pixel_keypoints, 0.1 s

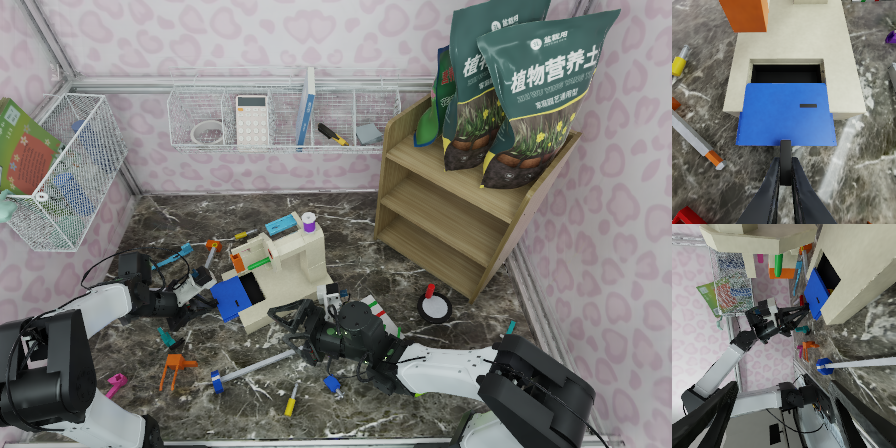R -107 202 759, -92 -12 38, 19 71 68, 94. L -311 198 917, 57 22 79, 51 66 -55, 10. Camera 879, -1 -64 -77

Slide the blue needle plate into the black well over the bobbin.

R501673500 L322618502371627503368618498
